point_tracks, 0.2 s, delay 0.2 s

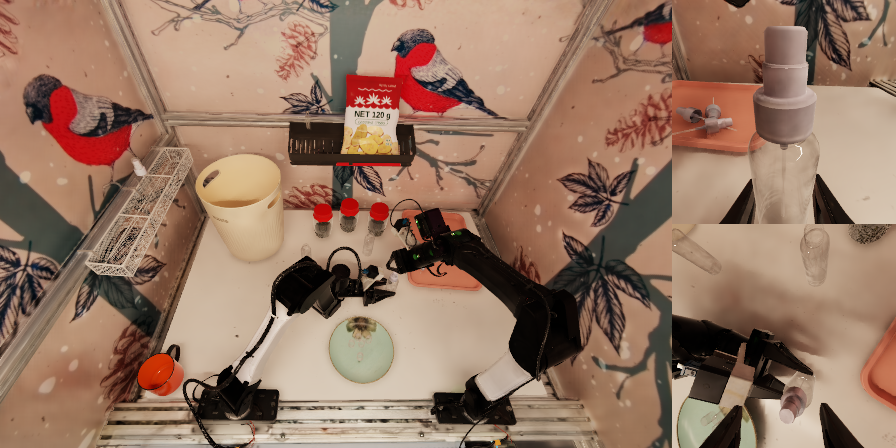R 181 120 891, -45 33 83, 85 -14 52, 53. L 176 209 978, 100 1 9, 5 75 -65, 36. Camera 916, 3 -66 -75
0: (424.7, 254.3, 0.791)
1: (387.4, 266.7, 0.872)
2: (405.5, 261.5, 0.910)
10: (353.3, 288.2, 0.967)
11: (391.0, 295.5, 0.960)
12: (388.1, 280.4, 0.996)

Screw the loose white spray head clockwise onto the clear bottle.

0: (412.6, 252.1, 0.813)
1: (386.5, 275.4, 0.893)
2: (405.5, 267.2, 0.924)
10: (353.1, 289.0, 0.969)
11: (390.1, 293.4, 0.970)
12: (388.3, 284.2, 0.992)
